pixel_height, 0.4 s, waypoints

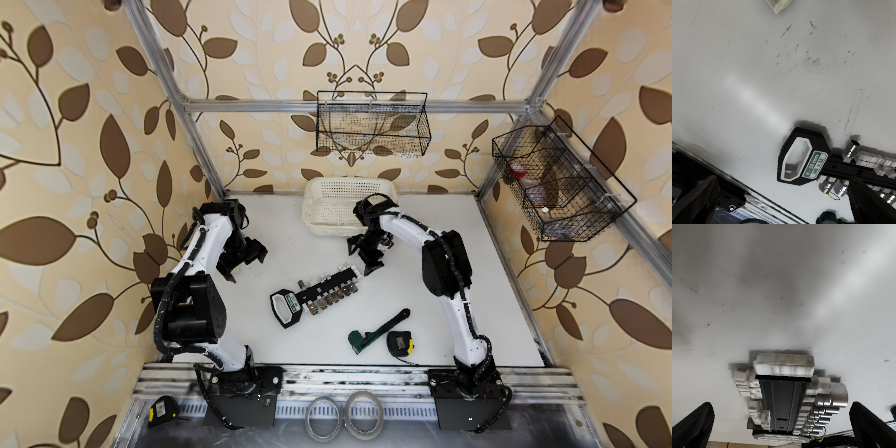R 72 835 493, -30 94 -17, 51 0 -86, 91. L -275 734 413, 2 100 -5, 70 2 71, 89. Camera 890, -1 78 62, 100 1 0

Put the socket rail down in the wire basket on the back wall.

R359268019501501500501 L247270156500500500501
